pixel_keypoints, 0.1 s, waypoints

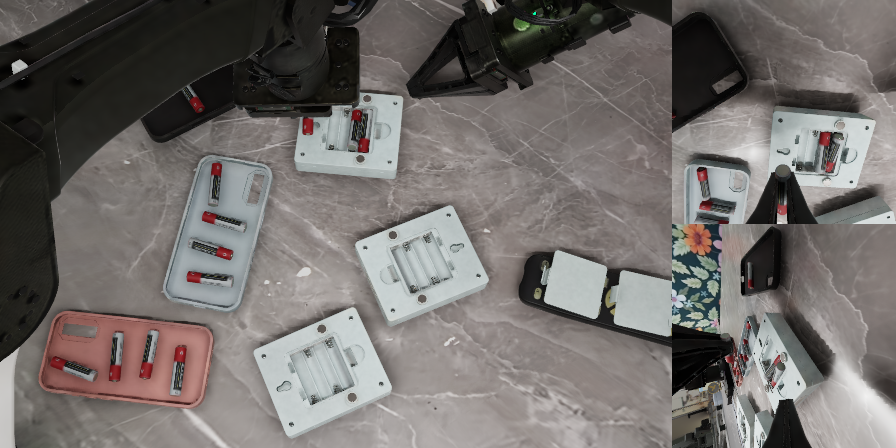R 81 -132 761, -81 35 46, 50 4 86, 0. L -26 -112 734, 7 18 98, 100 -1 -7, 9. Camera 723, -3 -35 -94

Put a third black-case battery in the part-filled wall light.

R702204499581290500589296500 L486246496510307498487306498
